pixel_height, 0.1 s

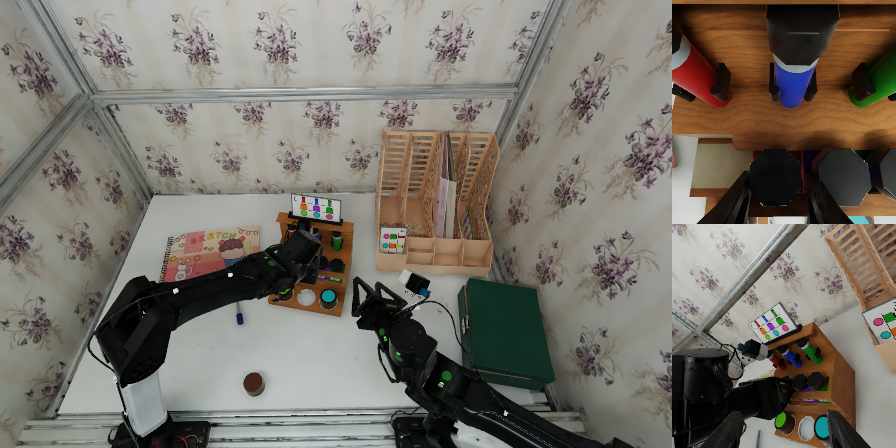R 67 630 366, -31 9 94, 74 64 19, 57. L -84 760 510, 14 73 67, 98 0 -20, 38. Camera 873, 0 76 65, 100 0 0

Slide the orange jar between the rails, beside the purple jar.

R369286243500500500501 L294276125484500506508
